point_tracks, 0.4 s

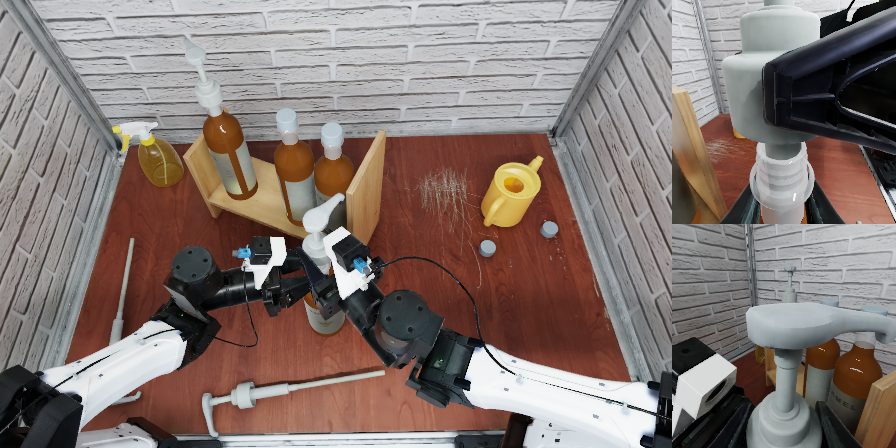R -27 32 642, -60 -69 40, 80 -53 29, 43. L -29 72 706, 98 -19 8, 20 84 -50, 29. Camera 892, -3 -52 -86
0: (370.2, 310.4, 0.594)
1: (299.5, 258.4, 0.633)
2: (335.1, 234.6, 0.651)
10: (242.3, 284.7, 0.697)
11: (320.5, 283.2, 0.693)
12: (314.8, 255.8, 0.718)

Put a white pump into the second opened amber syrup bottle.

0: (368.9, 316.6, 0.618)
1: (313.4, 257.7, 0.663)
2: (324.3, 250.5, 0.669)
10: (243.2, 286.7, 0.698)
11: (319.8, 279.6, 0.701)
12: (317.9, 268.3, 0.711)
